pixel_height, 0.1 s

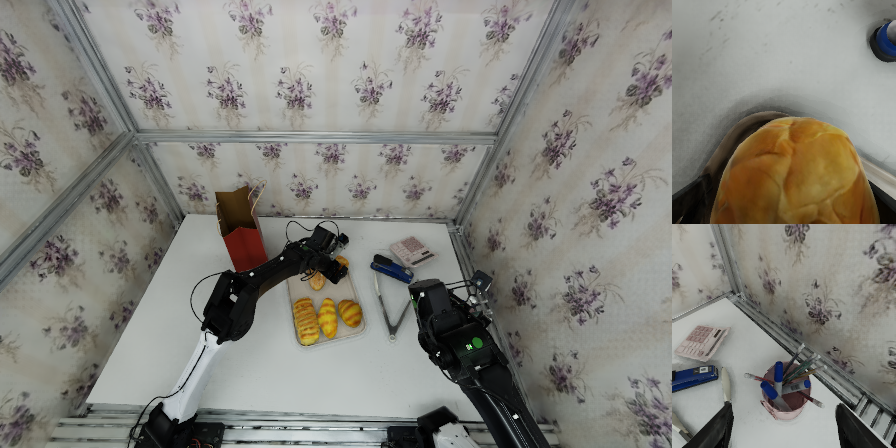R 297 594 312, 64 46 62, 70 0 -72, 69. L 3 850 590, 41 82 40, 69 0 -72, 93. Camera 873, 1 73 68, 100 -1 0

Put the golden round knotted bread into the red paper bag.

R465304279500500500501 L337265029501499498495
